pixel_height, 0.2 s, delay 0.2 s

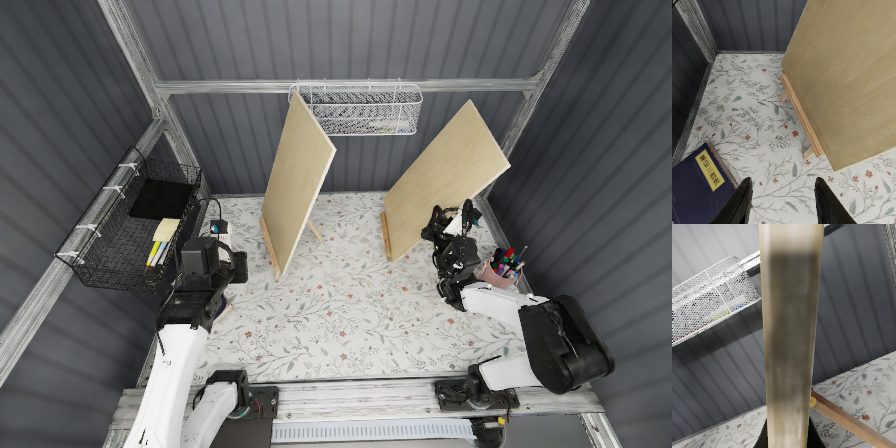R 286 612 552, 5 -11 99, 89 45 0, 8. L -262 623 409, -2 57 82, 100 0 3, 40. Camera 876, -1 77 64, 100 1 0

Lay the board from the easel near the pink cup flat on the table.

R445206307508500498492 L235256253500500500499
